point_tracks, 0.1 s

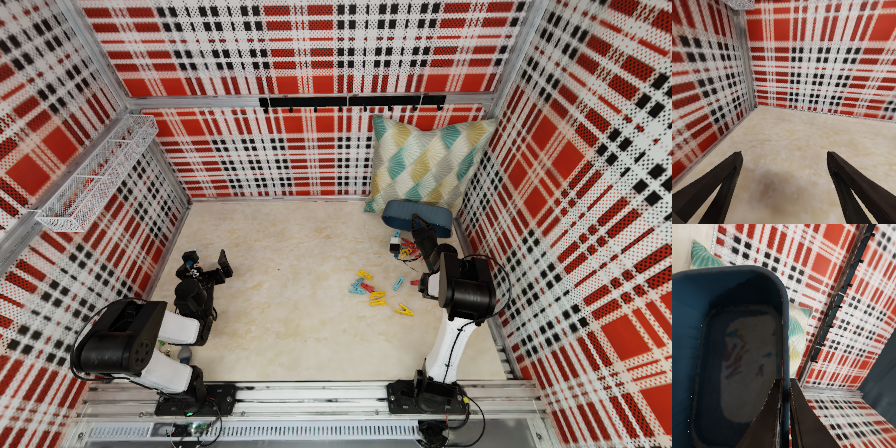R 262 -19 925, -23 -84 48, -32 -40 -86, 5. L -402 102 883, -21 -72 66, 98 -19 11, 87. Camera 889, -1 -64 -77
0: (430.6, 250.9, 0.867)
1: (416.4, 219.8, 0.935)
2: (415.8, 216.5, 0.914)
10: (203.5, 290.2, 0.804)
11: (224.7, 253.2, 0.889)
12: (189.6, 260.0, 0.878)

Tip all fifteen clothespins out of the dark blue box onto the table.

0: (432.9, 246.7, 0.868)
1: (418.7, 215.4, 0.934)
2: (418.3, 212.8, 0.916)
